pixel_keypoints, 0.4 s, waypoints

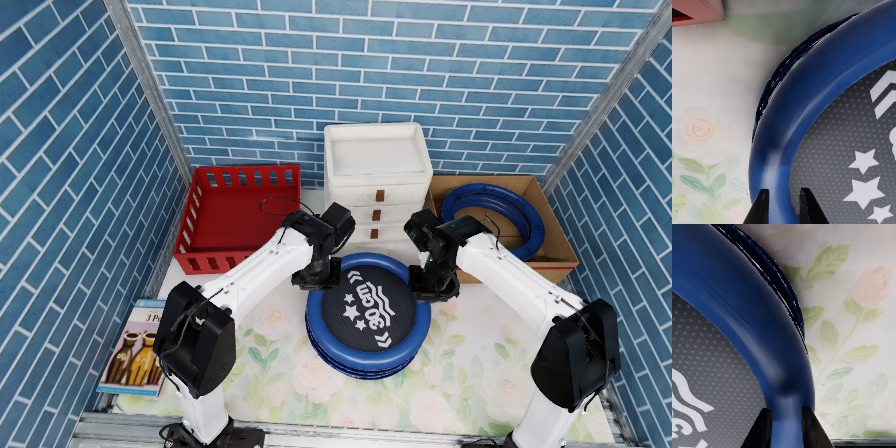R 203 171 816, -3 62 79, 100 7 -2, 17. L -39 142 818, 2 52 85, 100 4 -5, 16. Camera 885, 3 -62 -79

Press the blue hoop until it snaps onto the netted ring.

R596588539578623535590625535 L479576543487613532475611531
